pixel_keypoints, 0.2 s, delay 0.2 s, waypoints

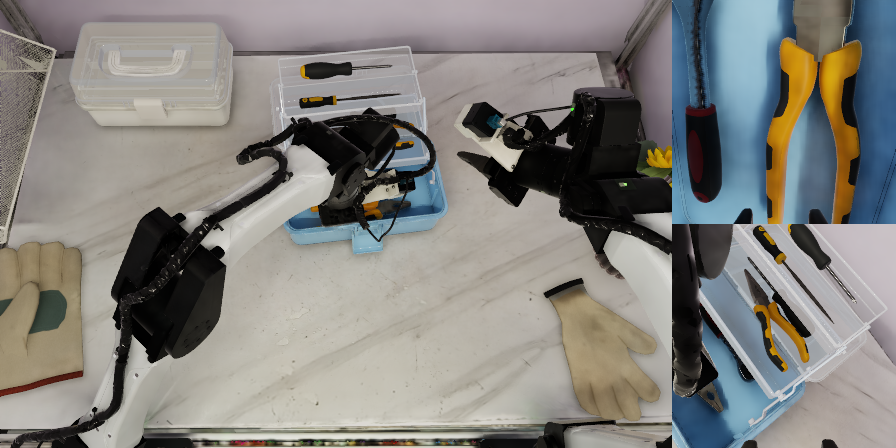R 186 -105 734, -58 -33 75, 51 -86 1, 29. L 4 -37 889, 0 15 99, 14 98 -15, 21. Camera 855, 0 -41 -91

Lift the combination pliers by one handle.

R715416493627406493647354491 L503448518502484517500453515
